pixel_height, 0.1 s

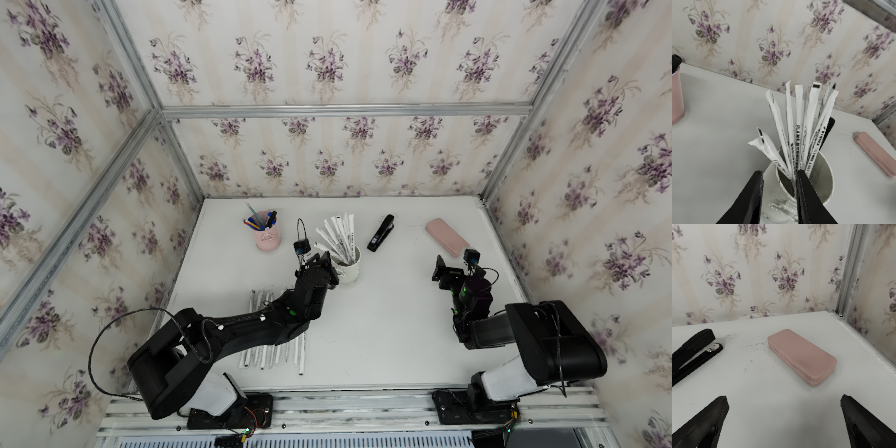R 356 759 497, 12 17 98, 99 4 -12, 84. L -37 696 472, 15 24 96, 92 -38 -5, 24. Camera 877, 0 76 65, 100 0 0

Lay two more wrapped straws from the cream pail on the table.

R454261118 L322252173500500500501
